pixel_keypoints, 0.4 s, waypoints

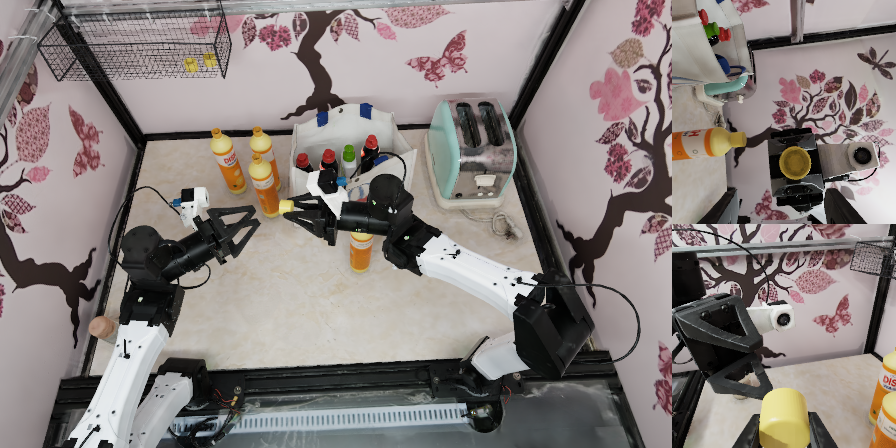R -82 -28 751, -99 -12 11, 16 -85 51, 27. L -158 -9 748, 83 -49 27, 6 -41 -91, 50. Camera 962, -2 -50 -87

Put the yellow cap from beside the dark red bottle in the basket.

R520489500456484509458471491 L361535490420475492426502482
